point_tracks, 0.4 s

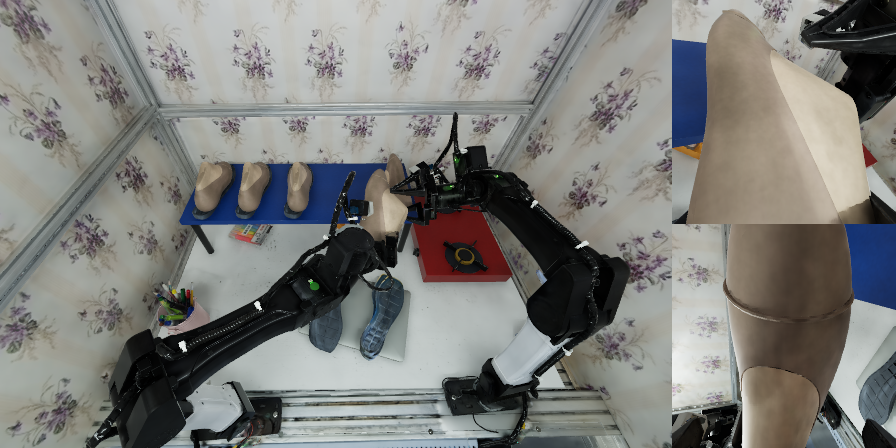R 151 -52 660, -97 13 23, 26 56 79, 94. L 96 23 617, 51 -43 74, 85 10 -52, 85. Camera 789, 1 -65 -76
0: (449.2, 195.3, 0.633)
1: (395.5, 187.3, 0.615)
2: (399.1, 216.2, 0.705)
10: (353.7, 262.1, 0.527)
11: (400.1, 236.8, 0.589)
12: (357.4, 231.4, 0.644)

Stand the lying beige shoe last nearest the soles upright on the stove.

0: (427.3, 196.4, 0.649)
1: (373.9, 187.3, 0.637)
2: (380.9, 214.9, 0.727)
10: (353.8, 262.2, 0.527)
11: (391.2, 235.7, 0.600)
12: (365.3, 232.4, 0.633)
